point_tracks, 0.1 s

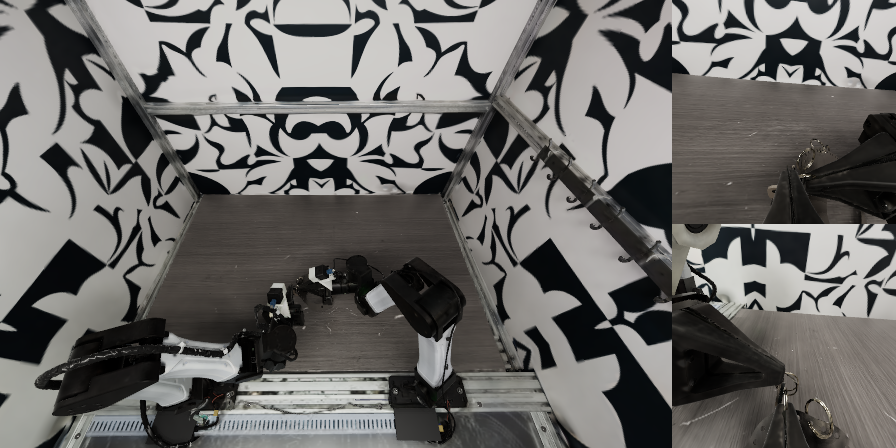R -103 190 725, -100 9 3, -5 -82 57, 2. L -133 193 701, 6 -68 73, 100 -1 -10, 1. Camera 802, 1 -63 -78
0: (341.5, 284.3, 0.721)
1: (301.5, 291.0, 0.719)
2: (301.8, 283.9, 0.732)
10: (280.5, 332.3, 0.614)
11: (293.6, 290.6, 0.700)
12: (286.4, 290.5, 0.702)

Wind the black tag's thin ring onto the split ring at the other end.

0: (341.6, 284.6, 0.721)
1: (301.7, 290.7, 0.720)
2: (301.9, 284.3, 0.732)
10: (280.6, 333.2, 0.612)
11: (295.4, 291.0, 0.696)
12: (283.9, 290.9, 0.700)
